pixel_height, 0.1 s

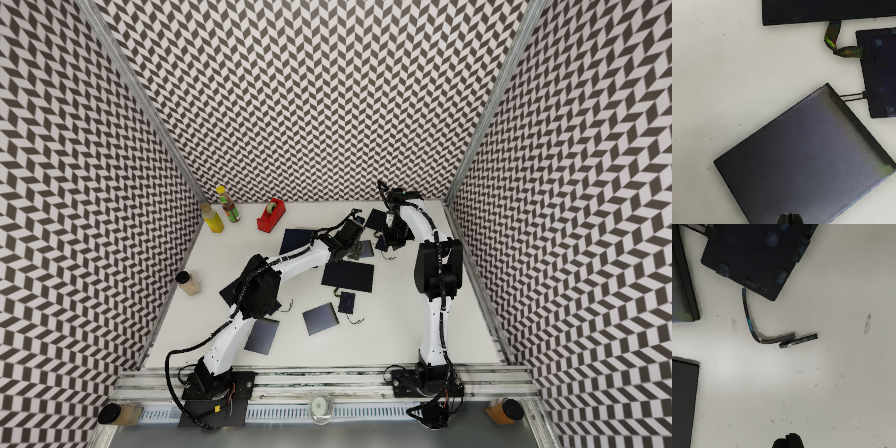R 203 785 532, 1 100 -1, 100 -1 10, 0. L 57 811 560, 30 75 59, 88 3 -48, 0. Camera 880, -1 77 64, 100 2 0

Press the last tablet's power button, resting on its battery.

R398245144501500500500 L352240123504500496500
